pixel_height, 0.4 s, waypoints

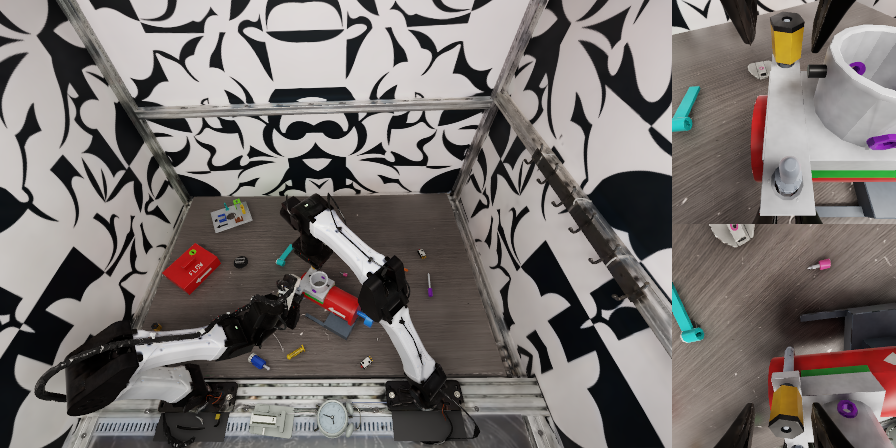R -83 758 458, -5 100 3, 78 6 -62, 38. L -128 820 377, 45 51 74, 86 -1 -51, 10. Camera 921, -2 78 62, 100 2 0

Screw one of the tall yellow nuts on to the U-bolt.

R314263161505394495501 L299297101500500500490
